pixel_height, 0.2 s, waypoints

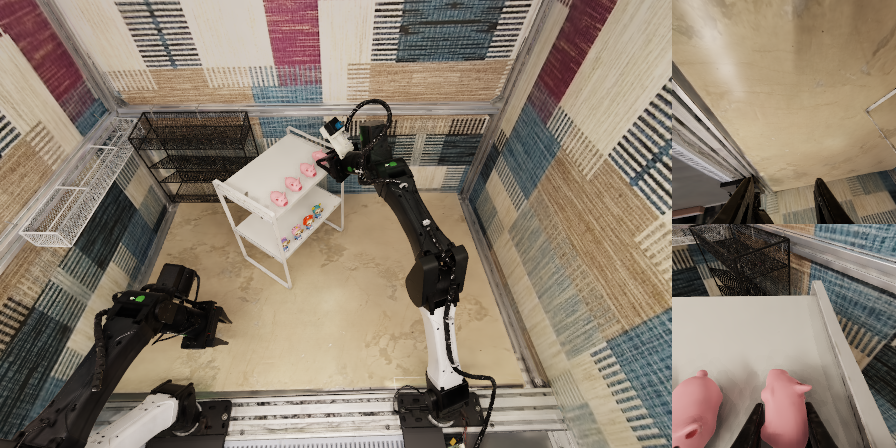R -40 552 669, -75 35 55, 60 1 80, 29. L -280 750 271, 41 90 13, 4 -16 99, 41. Camera 898, -1 78 63, 100 1 0

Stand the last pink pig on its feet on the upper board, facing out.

R324161346500500501501 L224332148500500500502
